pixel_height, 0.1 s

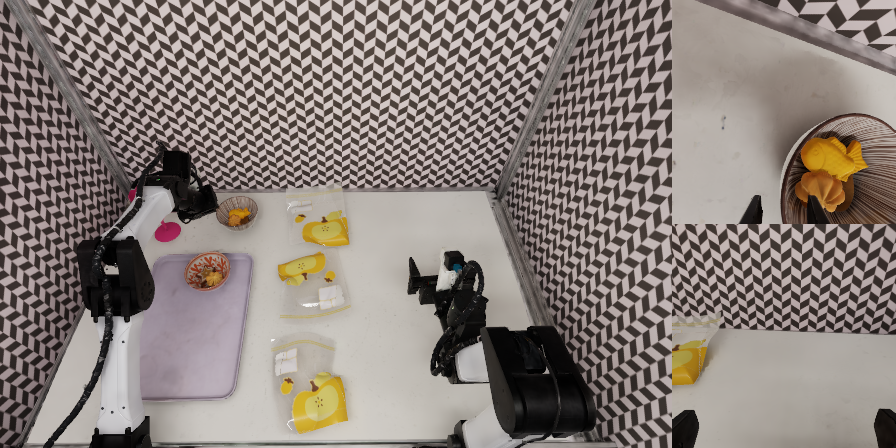R 214 719 481, -10 7 99, 100 1 10, 95. L -353 783 705, 15 84 53, 93 -30 21, 25. Camera 868, -1 77 64, 100 1 0

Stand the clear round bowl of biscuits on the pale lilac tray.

L213210076500500500499
